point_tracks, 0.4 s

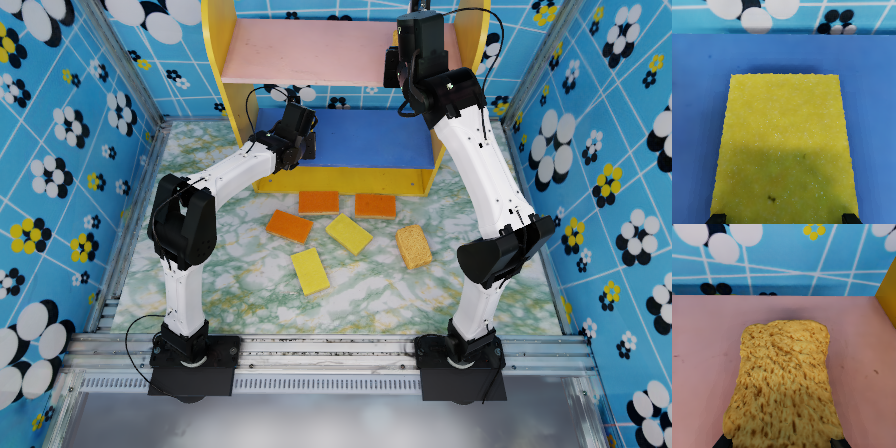R 142 -327 719, 5 -60 80, 100 4 -4, 44. L -99 -216 968, 3 -31 95, 100 2 -2, 55. Camera 899, 0 -49 -87
0: (415.1, 75.2, 0.624)
1: (391.5, 57.9, 0.720)
2: (424.3, 58.7, 0.718)
10: (292.6, 147.6, 0.854)
11: (313.1, 142.9, 0.968)
12: (284.9, 142.3, 0.969)

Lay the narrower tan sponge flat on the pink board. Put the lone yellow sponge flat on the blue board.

0: (415.3, 74.9, 0.625)
1: (381.9, 57.8, 0.722)
2: (432.6, 58.1, 0.719)
10: (291.7, 147.4, 0.857)
11: (318.3, 143.9, 0.971)
12: (278.1, 142.6, 0.973)
